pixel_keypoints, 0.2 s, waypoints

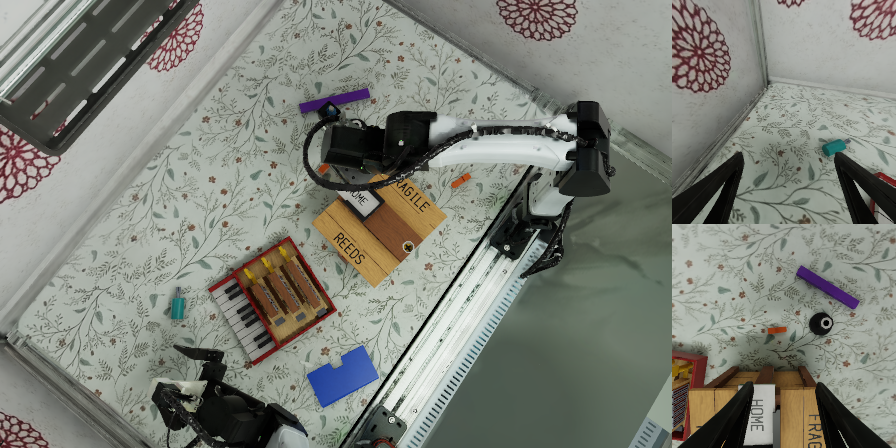R 33 -125 868, -25 -11 96, 73 -68 11, 62. L -306 278 834, -89 -27 37, 34 -93 16, 93. Camera 985, 0 -19 -98

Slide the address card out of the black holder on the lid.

R530411500502441504530403503 L387764500
